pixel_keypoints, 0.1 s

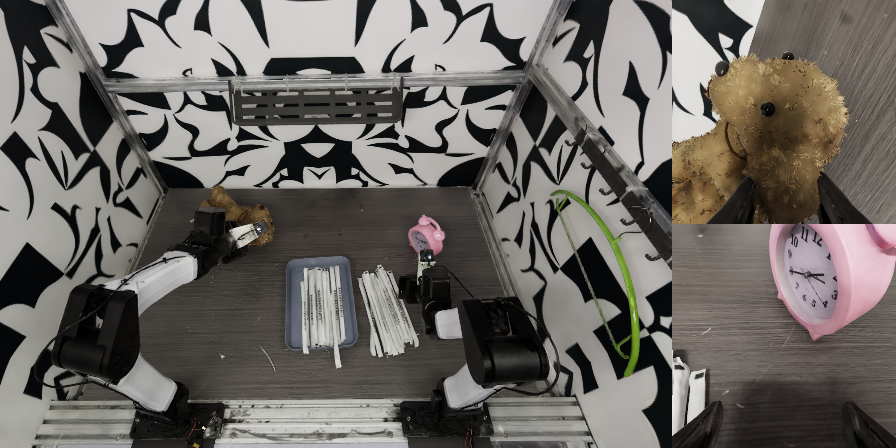R 240 157 982, 3 -26 97, 100 -2 -4, 84. L -271 34 966, 14 -16 98, 40 91 9, 37. Camera 894, -1 -63 -78

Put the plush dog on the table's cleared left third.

R592610500 L355536492382522489379511492
